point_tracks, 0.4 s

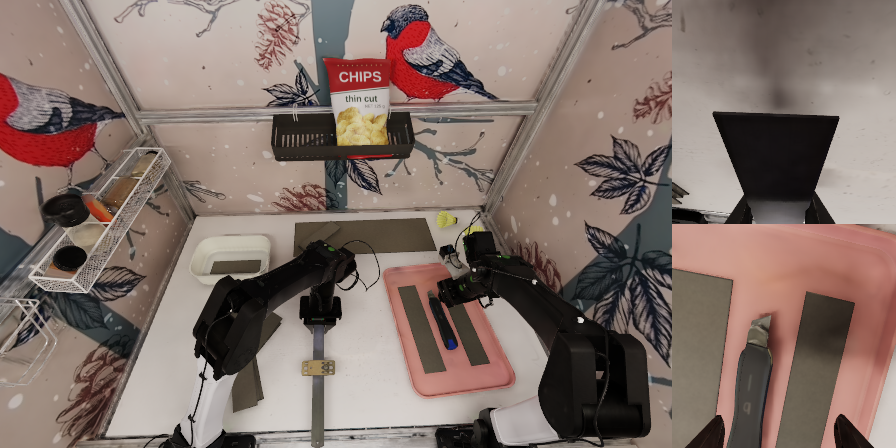R 320 192 795, -5 42 91, 96 -24 16, 62. L -45 277 762, -8 84 53, 99 4 9, 27. Camera 811, -1 -68 -73
0: (473.4, 283.7, 0.687)
1: (439.1, 298.2, 0.789)
2: (465.7, 289.7, 0.802)
10: (321.5, 296.7, 0.699)
11: (327.8, 329.2, 0.765)
12: (309.9, 329.1, 0.760)

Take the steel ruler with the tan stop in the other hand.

0: (433.4, 314.9, 0.648)
1: (407.0, 341.7, 0.726)
2: (422.4, 317.0, 0.767)
10: (321.5, 296.7, 0.699)
11: (325.2, 329.2, 0.764)
12: (312.6, 329.1, 0.761)
